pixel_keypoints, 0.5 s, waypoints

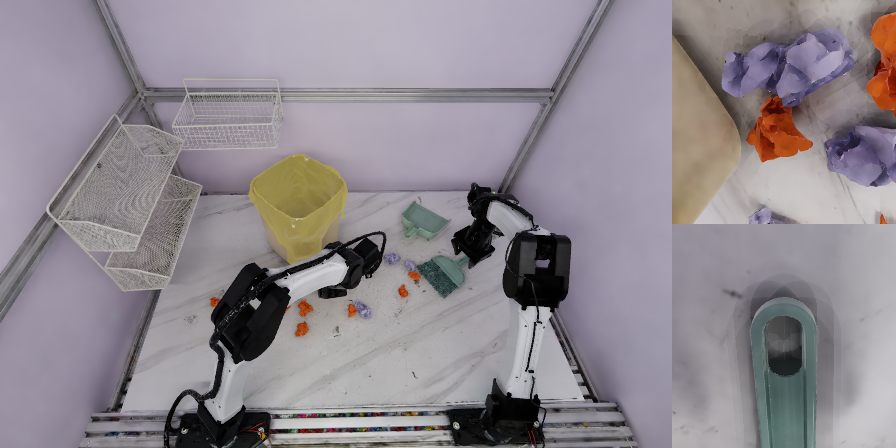R 392 104 1033, -2 63 78, 51 67 -53, 51. L -39 149 939, -36 17 92, 11 98 -14, 48. Camera 893, 1 -63 -77

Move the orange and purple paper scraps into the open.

R641516500619537502637566498 L498565492484593488492554503
